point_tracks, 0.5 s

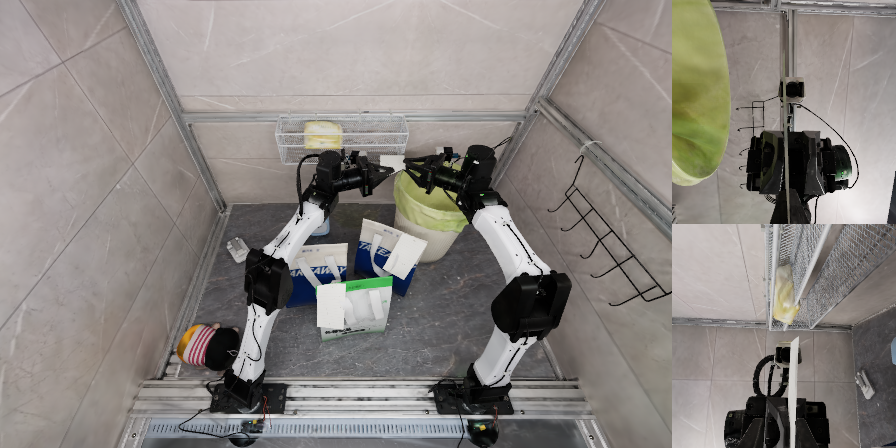R 204 -168 774, -80 -41 44, 10 63 77, 20. L 152 -150 774, 97 -22 9, -8 -67 -74, 0. Camera 887, -1 -65 -76
0: (449.2, 179.1, 0.720)
1: (408.5, 159.1, 0.758)
2: (407.0, 170.4, 0.789)
10: (348.5, 179.9, 0.764)
11: (389.5, 168.2, 0.767)
12: (389.1, 174.0, 0.782)

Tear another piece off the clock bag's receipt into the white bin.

0: (446.7, 179.7, 0.733)
1: (406.4, 163.3, 0.780)
2: (405.8, 169.0, 0.795)
10: (348.1, 179.7, 0.764)
11: (389.0, 167.8, 0.767)
12: (388.6, 173.5, 0.782)
